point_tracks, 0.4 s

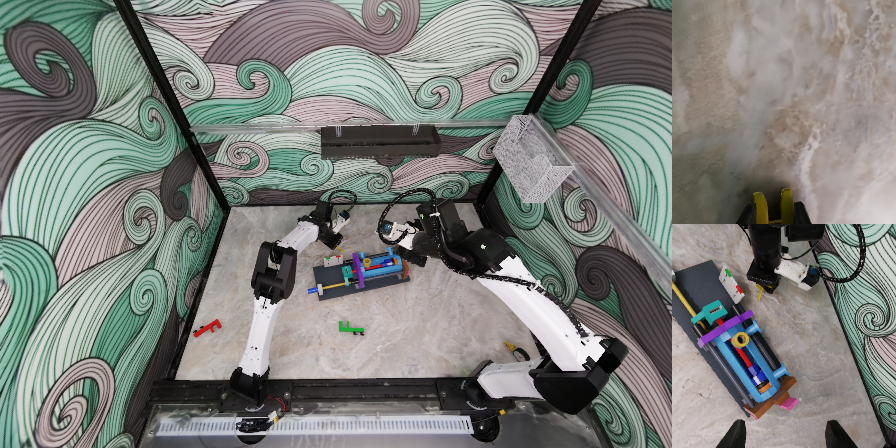R 166 43 717, -37 -1 93, 35 -93 13, 45. L 2 67 1097, 37 26 89, 71 53 -45, 22. Camera 905, -2 -64 -77
0: (430.2, 243.9, 0.605)
1: (394.9, 251.8, 0.713)
2: (402.7, 229.0, 0.721)
10: (324.3, 233.7, 0.990)
11: (340.2, 243.5, 1.087)
12: (332.7, 237.7, 1.106)

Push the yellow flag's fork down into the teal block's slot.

0: (421.9, 241.1, 0.624)
1: (385.2, 250.0, 0.725)
2: (393.1, 227.6, 0.737)
10: (323.8, 230.4, 0.972)
11: (337.9, 239.3, 1.074)
12: (334.4, 236.5, 1.083)
